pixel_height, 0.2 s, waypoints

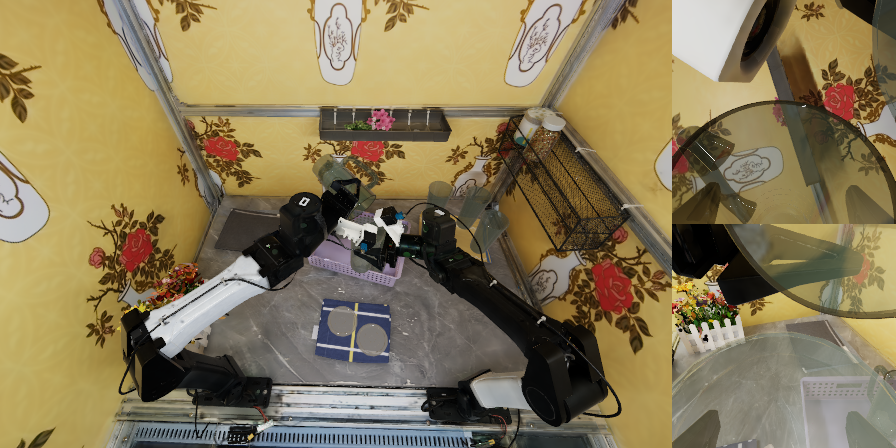R 63 592 429, -93 20 30, 31 2 95, 80. L 25 476 476, 54 11 84, -33 94 9, 79. Camera 883, -1 78 63, 100 1 0

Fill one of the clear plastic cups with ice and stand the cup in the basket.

R364240292500500500499 L349197402501499500487
